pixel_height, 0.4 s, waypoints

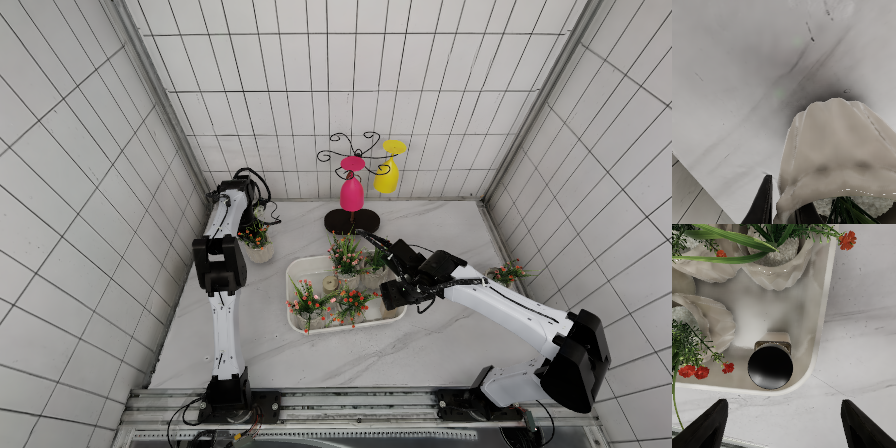R 174 731 357, -6 96 28, 97 -1 25, 78. L -306 802 604, -15 99 4, 93 16 -34, 12. Camera 882, 0 77 64, 100 0 0

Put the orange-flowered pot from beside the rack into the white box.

R401296151500500500501 L251226186512500500494
